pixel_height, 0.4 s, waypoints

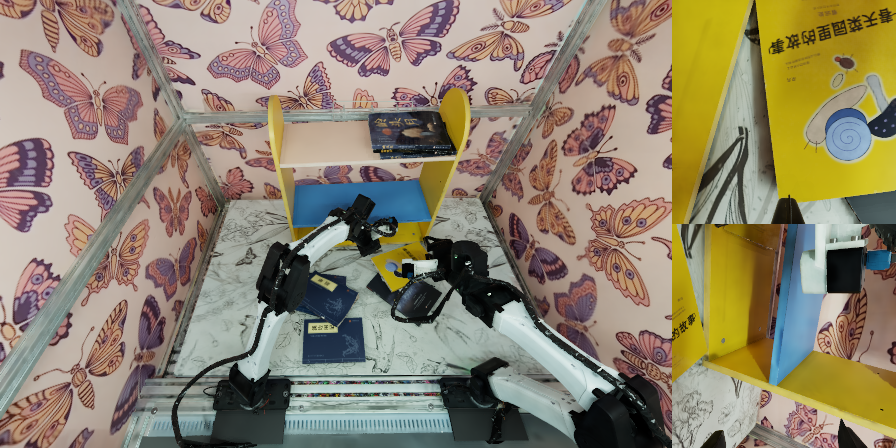R 256 665 458, -21 43 88, -16 -90 40, 55. L 124 782 542, 53 83 16, 28 0 -96, 0. Camera 883, -1 77 64, 100 2 0

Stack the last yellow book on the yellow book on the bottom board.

R429262168499487499501 L377249101498501501500
